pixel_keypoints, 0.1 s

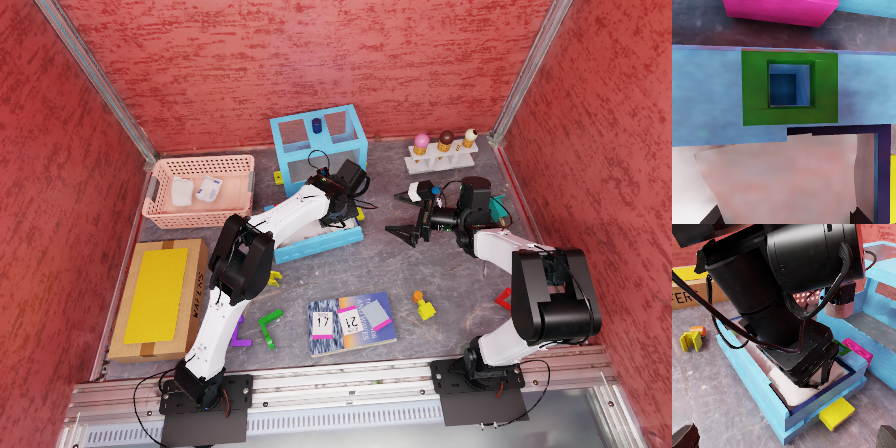R 143 -27 860, -92 -13 36, 31 -82 49, 88. L 4 -29 1007, 5 12 99, 94 -34 -1, 52. Camera 887, -2 -53 -85

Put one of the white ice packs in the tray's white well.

R610493500554513498564455502 L498478510511484508490495508
